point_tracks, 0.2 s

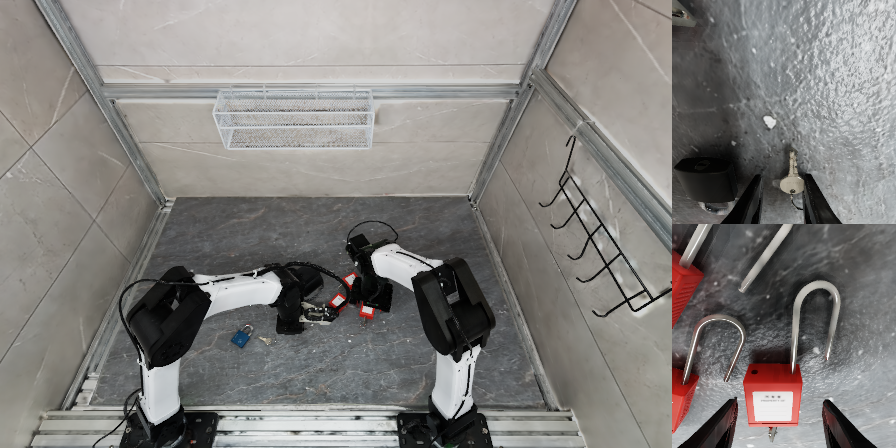R 95 231 916, 1 66 75, 97 18 -17, 58. L -116 280 899, 0 63 78, 1 78 -63, 30. Camera 880, 0 -65 -76
0: (372.9, 284.0, 0.826)
1: (356.2, 303.3, 0.922)
2: (383.6, 309.5, 0.909)
10: (288.9, 306.9, 0.806)
11: (293.4, 334.8, 0.884)
12: (294.7, 316.9, 0.915)

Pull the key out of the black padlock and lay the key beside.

0: (370.9, 285.5, 0.839)
1: (354.2, 304.2, 0.936)
2: (381.4, 310.3, 0.923)
10: (288.6, 307.1, 0.799)
11: (292.9, 336.0, 0.875)
12: (294.4, 317.9, 0.908)
